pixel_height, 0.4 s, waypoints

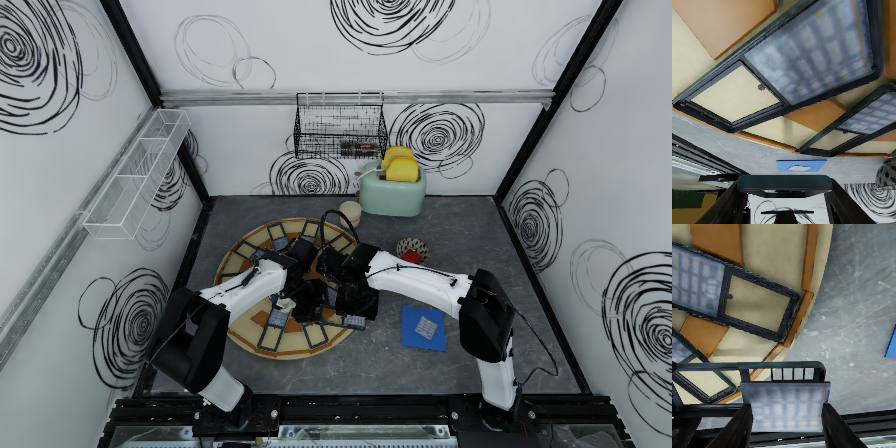R 50 778 338, 0 100 -1, 99 -1 -17, 51. L -37 796 352, 46 88 -8, 17 0 99, 53. Camera 885, 0 77 64, 100 0 0

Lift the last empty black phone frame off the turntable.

R356317095500500500495 L323313090500500500489
